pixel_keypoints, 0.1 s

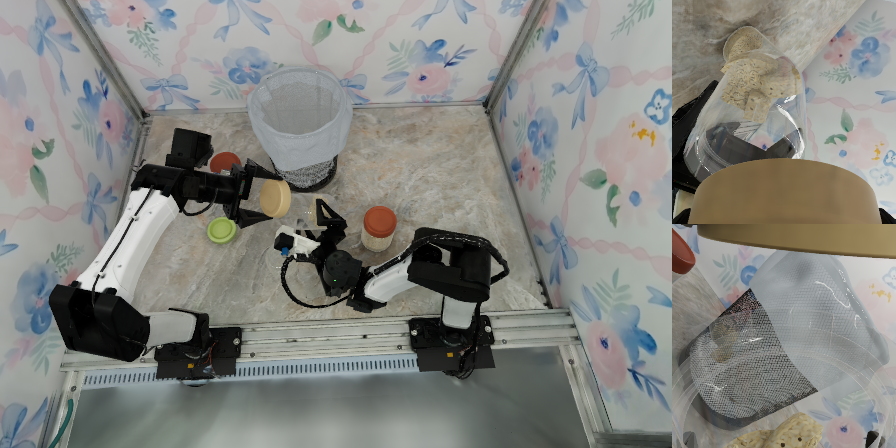R -58 -23 867, -33 -85 40, 56 -52 -64, 84. L -138 -57 801, 85 11 52, 29 -91 -29, 86. Camera 938, 1 -47 -88

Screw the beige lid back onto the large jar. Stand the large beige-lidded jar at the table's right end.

R492552490465497483486466493 L379447500441429502431490498
